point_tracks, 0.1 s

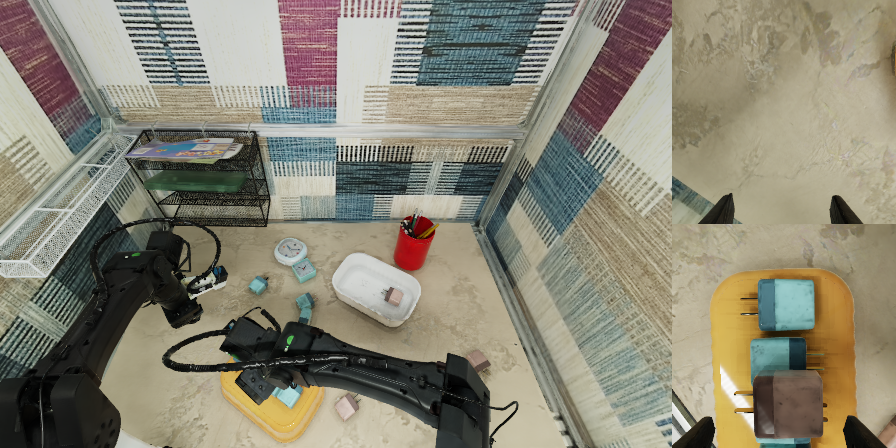R -152 308 662, -35 45 82, 57 -59 57, 74. L -353 207 751, -3 54 84, 59 69 -42, 57. Camera 840, 1 -69 -73
0: (275.2, 363.6, 0.563)
1: (248.5, 388.2, 0.635)
2: (279.4, 350.2, 0.689)
10: (168.9, 291.7, 0.650)
11: (196.3, 322.5, 0.735)
12: (183.9, 296.9, 0.767)

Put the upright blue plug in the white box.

0: (278.7, 348.8, 0.563)
1: (252.9, 371.2, 0.641)
2: (289.6, 340.7, 0.688)
10: (168.9, 291.6, 0.650)
11: (196.3, 322.5, 0.734)
12: (183.9, 296.7, 0.767)
